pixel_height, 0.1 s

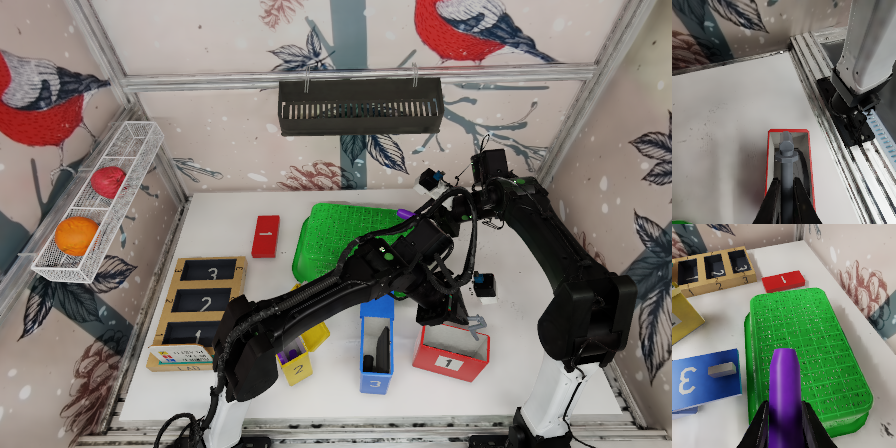R 170 649 542, -78 58 25, 31 1 95, 21. L 225 668 307, 73 65 -21, -27 -1 -96, 8. Camera 894, -2 78 63, 100 3 0

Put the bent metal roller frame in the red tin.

R418218245500500500479 L462320219500500499492
